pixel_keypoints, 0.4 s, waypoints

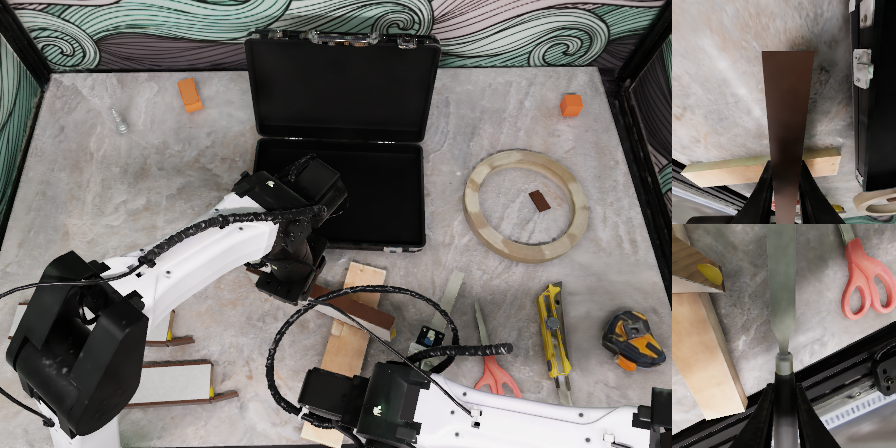R 89 258 736, 16 31 94, 90 34 -26, 20. L -50 95 819, 11 48 87, 43 -81 39, 22. Camera 840, 0 -45 -89

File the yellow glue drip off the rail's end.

R546785506543773503557783511 L455548505470588500464605511
